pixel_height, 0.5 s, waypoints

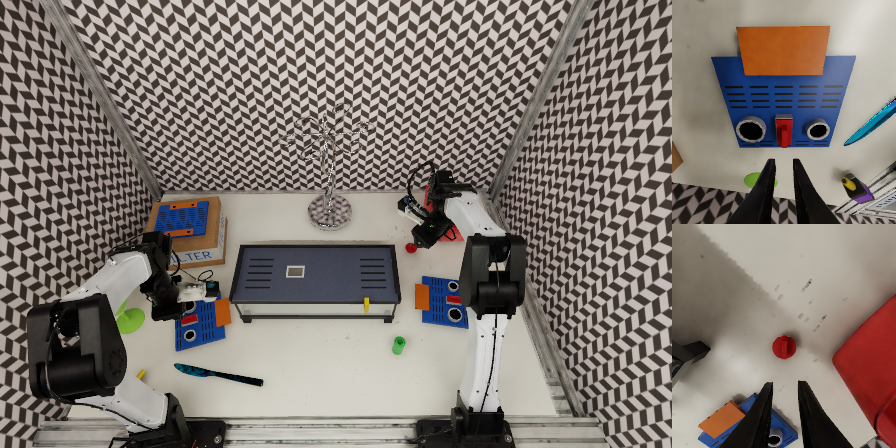R 239 815 599, -15 97 19, 74 -3 68, 27. L -396 822 385, -3 100 0, 29 0 -96, 16. Camera 889, 0 78 63, 100 1 0

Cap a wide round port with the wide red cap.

R417240069502503504501 L179313067500500500499
